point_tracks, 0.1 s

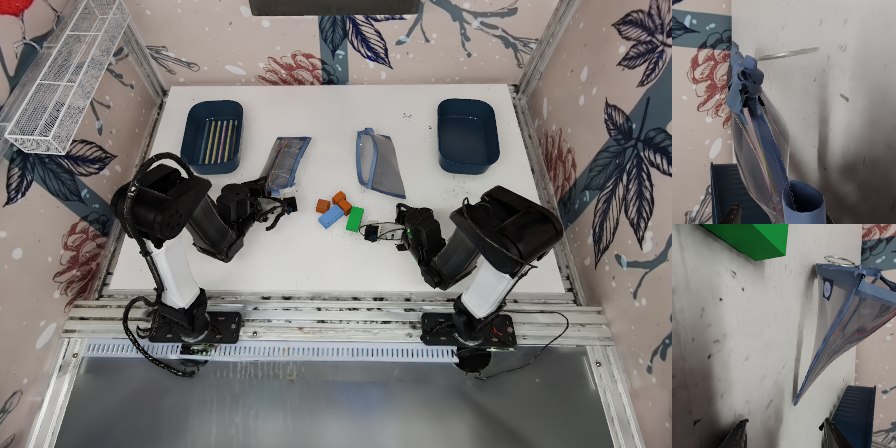R 166 -25 976, -19 -53 83, 3 -85 -53, 39. L -187 -100 1010, 25 -61 75, 8 79 61, 37. Camera 882, -2 -47 -88
0: (417.7, 240.3, 0.877)
1: (399.2, 223.9, 0.992)
2: (401.9, 204.0, 0.960)
10: (246.3, 213.0, 0.920)
11: (267.7, 195.3, 1.027)
12: (263.6, 177.1, 0.992)

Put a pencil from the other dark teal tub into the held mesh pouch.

0: (420.2, 233.9, 0.871)
1: (404.5, 212.6, 0.982)
2: (409.2, 193.2, 0.944)
10: (238.6, 227.4, 0.905)
11: (262.2, 214.7, 1.019)
12: (257.5, 195.1, 0.992)
